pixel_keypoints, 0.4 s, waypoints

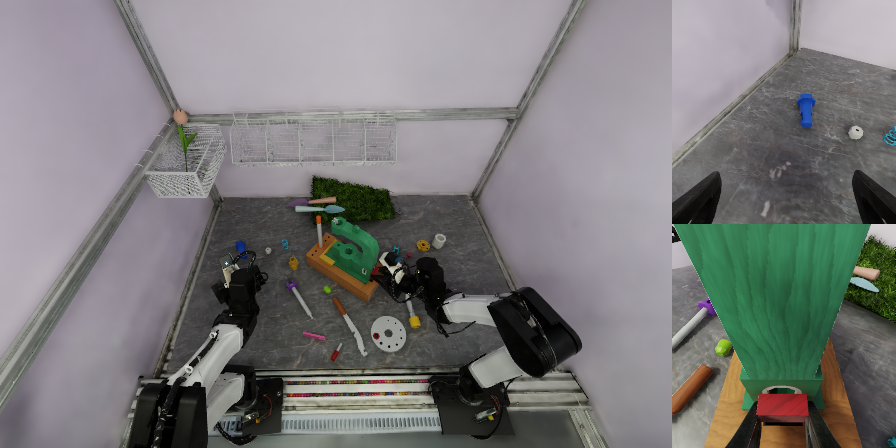R 134 161 885, -76 -18 63, 58 -62 52, 29. L -309 157 851, -46 -34 82, 86 -40 31, 91. Camera 888, 0 -63 -78

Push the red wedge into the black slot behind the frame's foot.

R575593505539579514543572497 L408608500418563500383588500
